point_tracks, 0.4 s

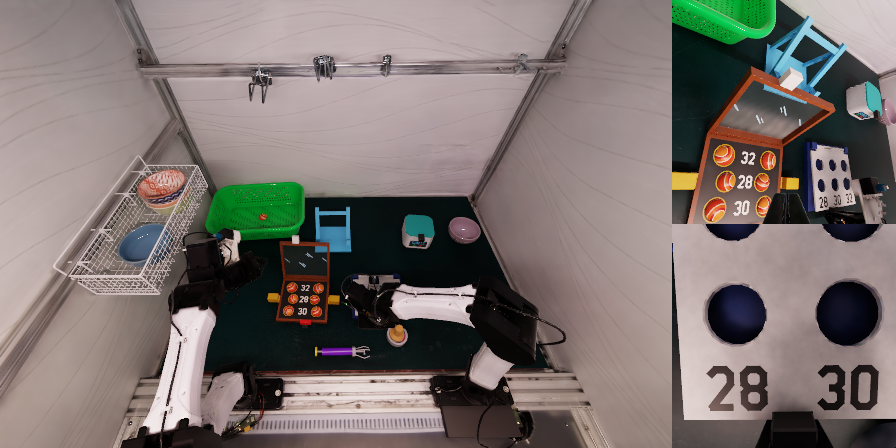R 115 298 848, 1 43 90, 100 -1 -1, 20. L -201 106 743, 44 -16 89, 77 -44 -46, 0. Camera 874, -1 -65 -76
0: (377.7, 314.6, 0.739)
1: (366.5, 319.6, 0.848)
2: (379.3, 319.4, 0.848)
10: (228.0, 277.4, 0.637)
11: (264.9, 261.2, 0.739)
12: (260.1, 263.9, 0.748)

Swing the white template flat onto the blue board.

0: (376.8, 316.3, 0.747)
1: (362.6, 320.9, 0.856)
2: (381.1, 321.0, 0.855)
10: (228.0, 277.5, 0.637)
11: (264.9, 261.3, 0.739)
12: (260.2, 264.0, 0.748)
